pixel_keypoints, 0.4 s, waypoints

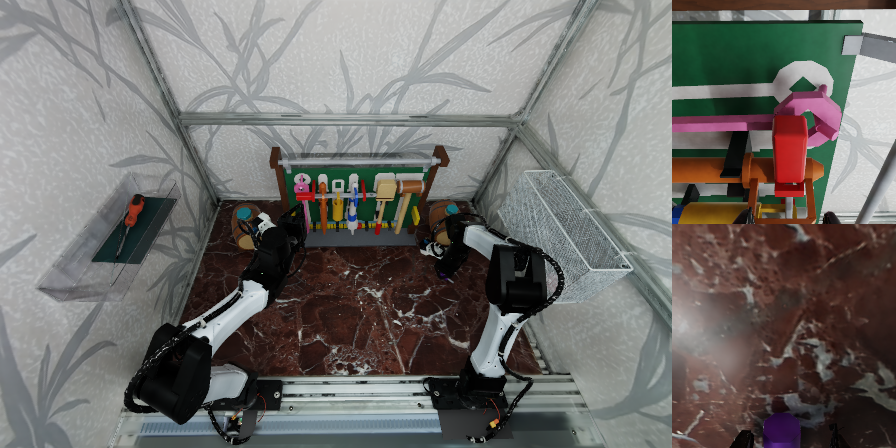R 386 174 982, 0 63 78, 71 -55 45, 37. L -101 -37 785, 21 -75 63, 1 -64 -77, 31. Camera 883, 1 -64 -77

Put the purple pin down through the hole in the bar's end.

R617548503604581505610569500 L452531500464474505466489496
